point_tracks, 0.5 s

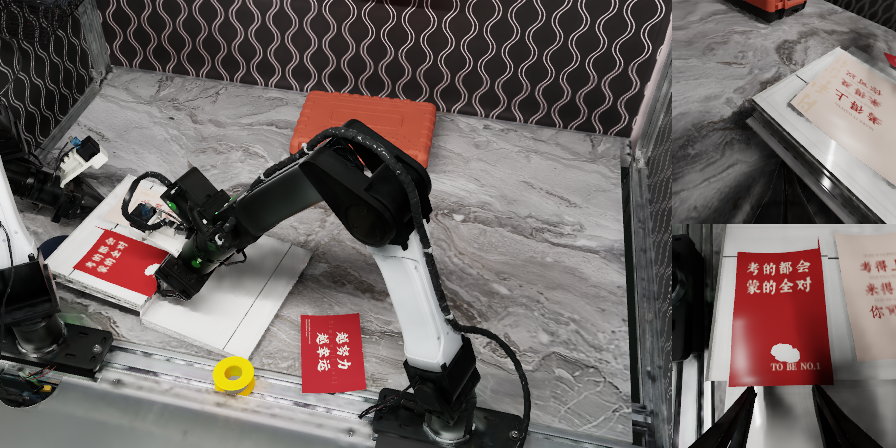R -255 84 1186, -57 40 72, 38 -64 66, 57. L -409 -27 1344, 81 31 50, 30 51 -81, 0. Camera 938, 0 -72 -70
0: (207.5, 248.5, 1.100)
1: (160.6, 294.6, 1.161)
2: (186.3, 261.1, 1.211)
10: (38.7, 186.4, 1.284)
11: (106.9, 211.5, 1.336)
12: (106.3, 206.0, 1.352)

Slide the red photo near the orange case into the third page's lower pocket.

0: (206.0, 250.8, 1.103)
1: (160.3, 297.4, 1.164)
2: (186.2, 264.4, 1.215)
10: (38.7, 186.4, 1.284)
11: (106.8, 211.5, 1.336)
12: (106.2, 205.9, 1.352)
